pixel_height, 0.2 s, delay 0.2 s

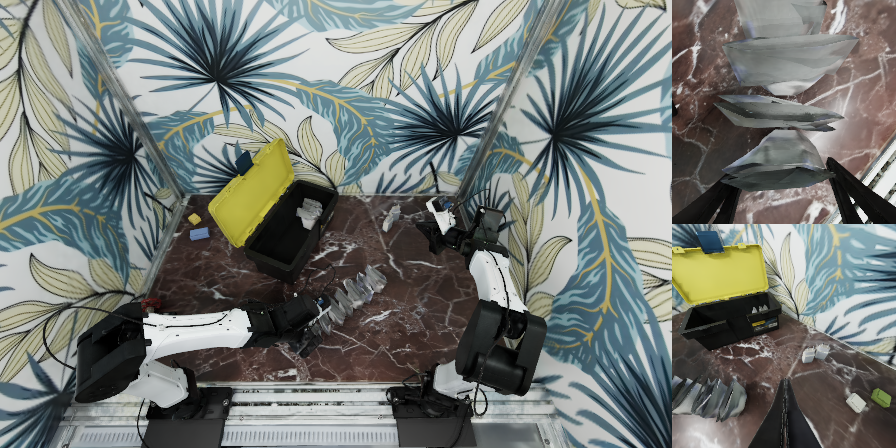R 240 659 520, -62 38 68, 74 0 67, 0. L -72 829 285, 34 89 30, 64 1 -77, 82. Camera 894, 0 78 62, 100 0 0

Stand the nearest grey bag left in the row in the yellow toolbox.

R420226235500500500500 L312327073501502497501
